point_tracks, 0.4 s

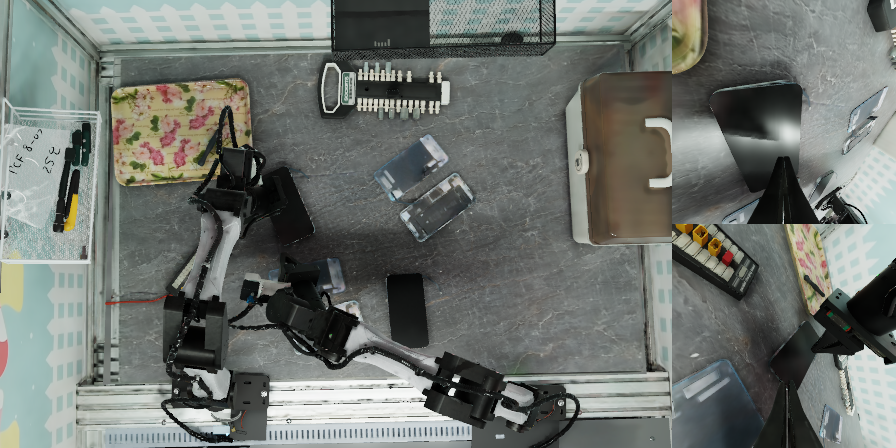R -101 72 1378, -37 -63 68, 22 -77 -60, 0. L -113 -49 1417, 46 -5 89, 82 -36 -44, 0. Camera 1457, 0 -9 -100
0: (306.0, 302.8, 1.297)
1: (284.6, 263.8, 1.384)
2: (286.3, 256.4, 1.372)
10: (247.8, 201.2, 1.311)
11: (285.1, 198.4, 1.413)
12: (277.5, 202.0, 1.422)

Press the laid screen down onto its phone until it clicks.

0: (305.9, 302.8, 1.297)
1: (284.5, 263.8, 1.384)
2: (286.3, 256.4, 1.372)
10: (247.0, 201.8, 1.315)
11: (285.5, 199.0, 1.415)
12: (278.0, 202.6, 1.424)
